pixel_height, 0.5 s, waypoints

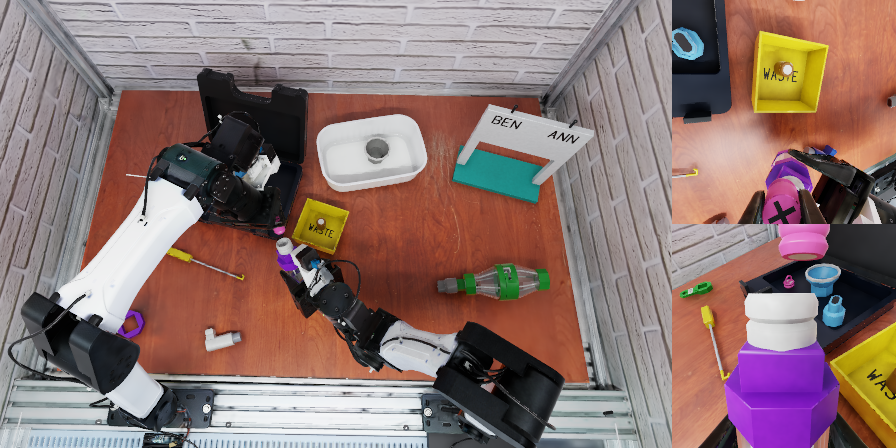R -76 815 201, -66 38 65, 74 13 66, 46. L -110 722 269, 38 92 3, 91 -37 -17, 21. Camera 911, 1 94 34, 100 -1 0

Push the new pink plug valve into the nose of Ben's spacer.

R296268095500500500455 L274225196499500498479
